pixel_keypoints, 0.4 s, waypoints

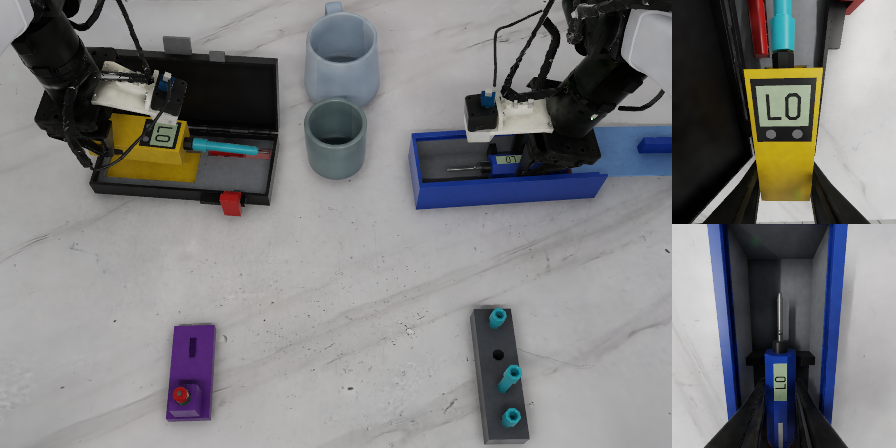R 224 -75 800, -30 47 83, -6 -88 47, 28. L -266 -107 781, 9 45 89, -10 89 -44, 44. Camera 703, -1 -47 -88

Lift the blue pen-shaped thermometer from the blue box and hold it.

R746313500689428502682385498 L235277525278409519291349517
